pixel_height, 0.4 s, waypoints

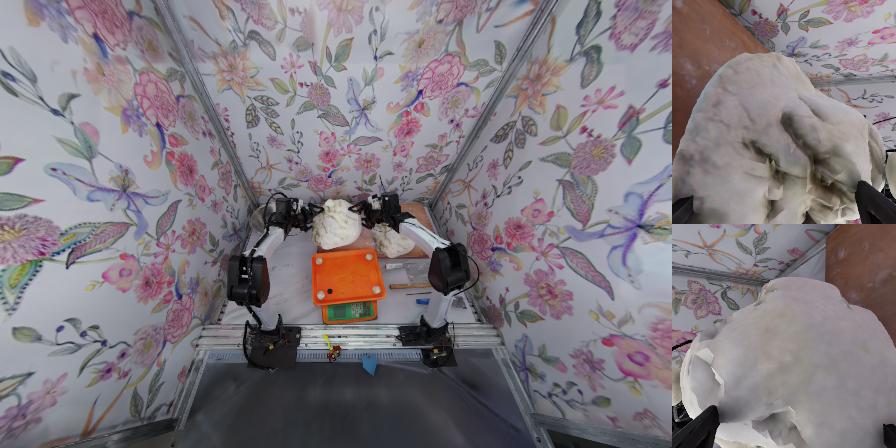R 89 664 592, -81 42 41, 46 89 0, 93. L -86 662 583, 76 38 53, 42 -91 4, 93. Camera 893, 0 78 63, 100 0 0

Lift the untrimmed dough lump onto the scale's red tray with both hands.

R356227288512490507500 L326229294514520493500
